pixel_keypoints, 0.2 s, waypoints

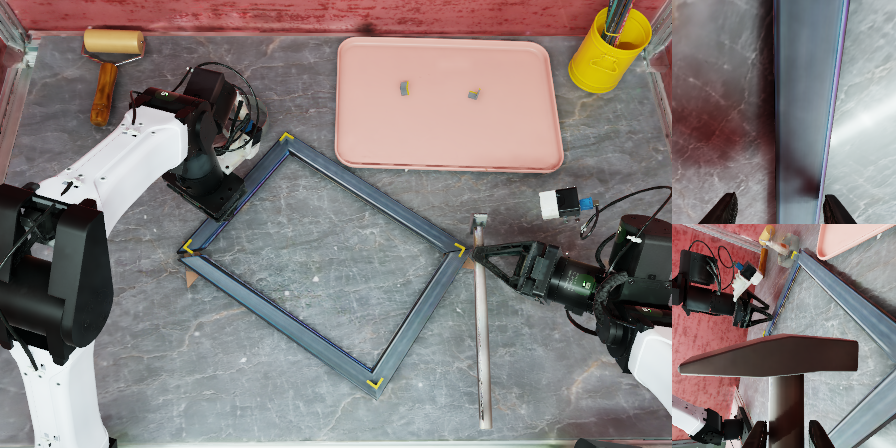R 196 42 755, -85 -27 46, 41 22 89, 20. L -186 -30 885, -1 37 93, 81 54 -21, 48. Camera 836, 1 -40 -92

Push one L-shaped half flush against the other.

R743593500647546512650550489 L372411502406486499370449502
